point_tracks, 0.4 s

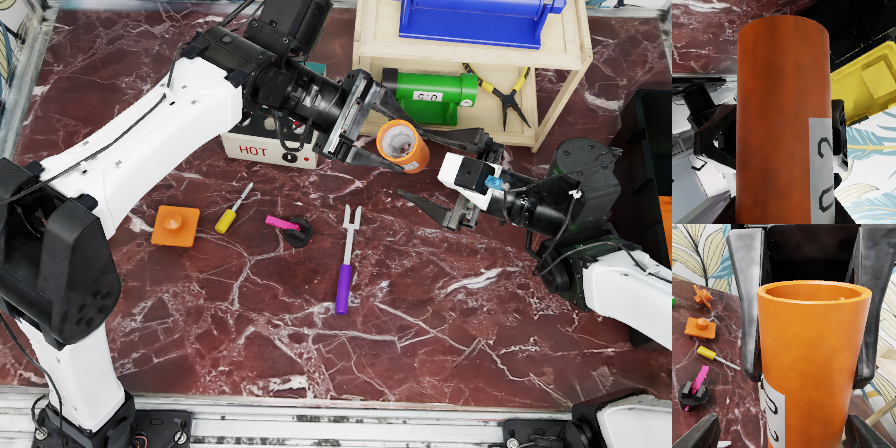R 100 -71 708, -90 -35 26, 35 -94 -6, 70. L 76 -90 674, 88 39 27, 43 -90 -10, 46. Camera 822, 1 -41 -91
0: (515.6, 198.8, 0.677)
1: (405.3, 200.2, 0.711)
2: (431.6, 130.3, 0.705)
10: (309.3, 98.5, 0.641)
11: (414.9, 119.4, 0.671)
12: (389.5, 171.4, 0.677)

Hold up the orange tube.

0: (503.0, 186.9, 0.676)
1: (393.3, 184.5, 0.711)
2: (422.3, 115.2, 0.703)
10: (309.2, 98.7, 0.641)
11: (405.8, 137.9, 0.673)
12: (398.1, 153.7, 0.675)
